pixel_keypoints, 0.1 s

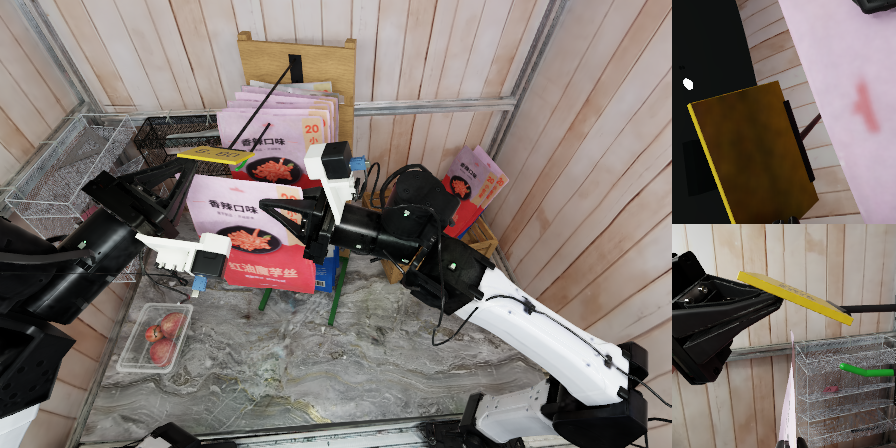R -86 -26 427, -96 -27 0, 20 -71 68, 3. L -178 -67 384, 54 -76 37, -22 29 93, 2. Camera 858, -1 -66 -75

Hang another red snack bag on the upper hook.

R510496510422462515427448507 L269535500352421495348410506
